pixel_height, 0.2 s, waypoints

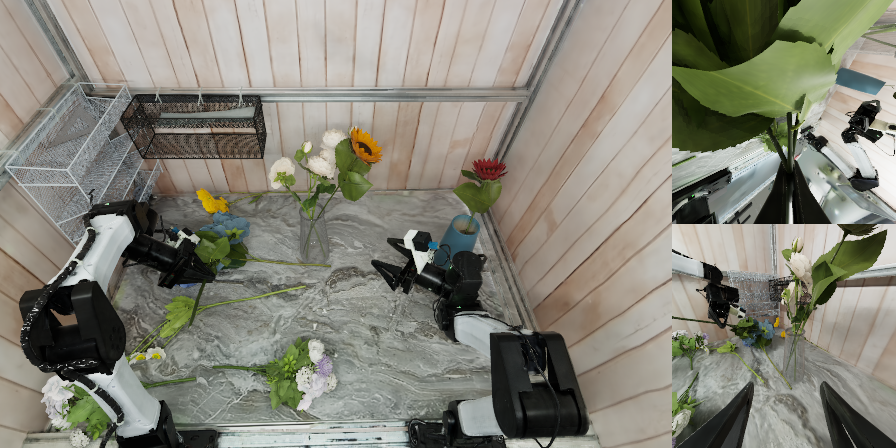R 112 675 466, -83 1 55, 55 1 83, 70. L -287 707 422, 72 69 -2, 66 -68 32, 6. Camera 901, 0 77 63, 100 0 0

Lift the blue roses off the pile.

R385253226500500500500 L207278198502500500494
